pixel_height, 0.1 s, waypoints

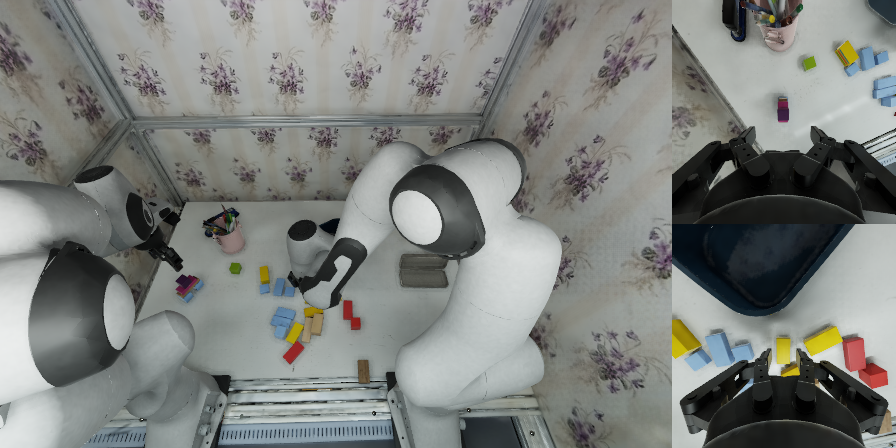R -76 855 418, 0 100 0, 95 0 -30, 39. L -480 703 438, 0 100 0, 89 0 -46, 85. Camera 895, 1 77 64, 100 -1 0

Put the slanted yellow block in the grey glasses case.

R310293032499500500501 L168262191500500500501
